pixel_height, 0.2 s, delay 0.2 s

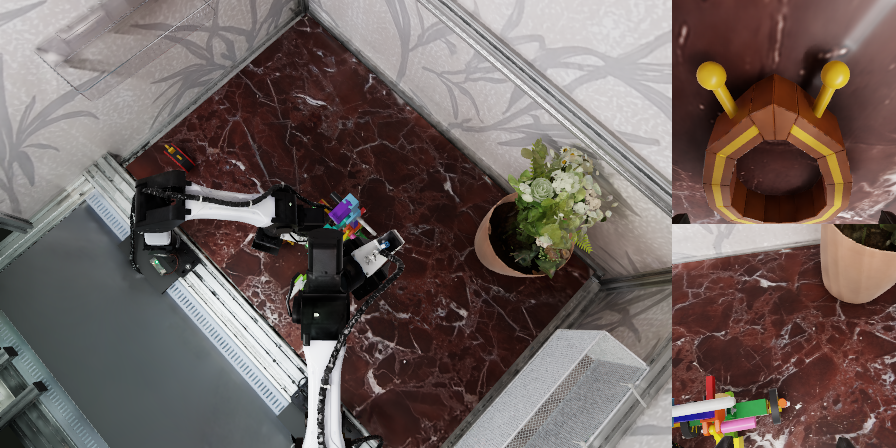R 80 859 126, 58 68 44, 58 4 -81, 46. L -175 1130 232, -27 96 7, -26 0 -96, 87. Camera 1166, 0 98 21, 100 0 0

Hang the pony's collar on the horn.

R377255307500500500499 L270230018499499498501
